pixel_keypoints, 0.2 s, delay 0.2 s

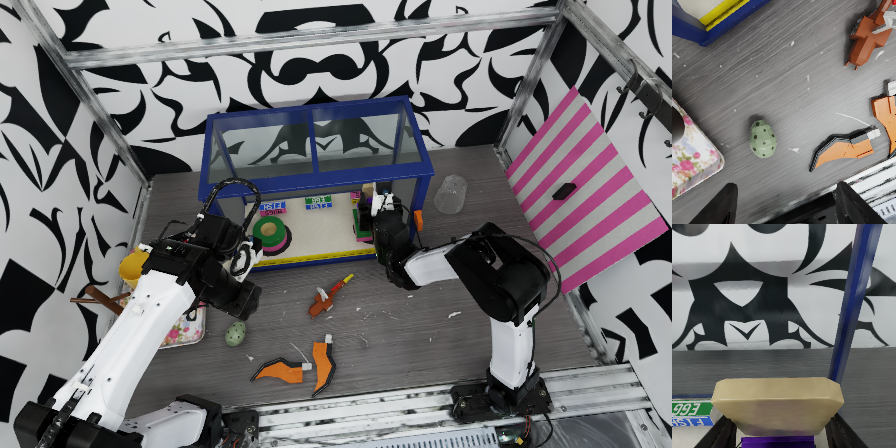R 96 -74 929, -11 -75 65, 99 -11 5, 57. L -195 156 755, 11 41 90, 91 33 -26, 61. Camera 889, -3 -56 -83

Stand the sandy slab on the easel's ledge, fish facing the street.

R547518504530466507544463505 L382591500421625501389604499
